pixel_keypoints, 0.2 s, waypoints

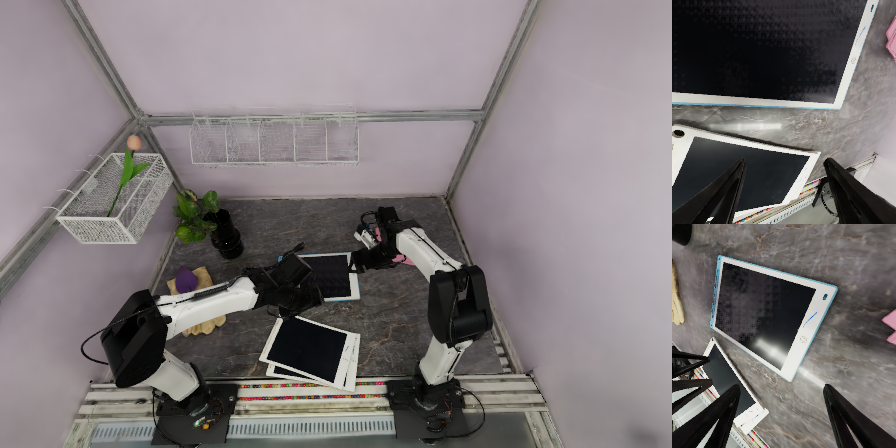R 82 140 880, -48 50 72, 81 -5 58, 86. L -79 247 827, 40 45 80, 88 -43 -19, 80. Camera 874, 0 -64 -77

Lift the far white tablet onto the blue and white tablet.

R543557473507579487538578477 L447614504483627495451640500
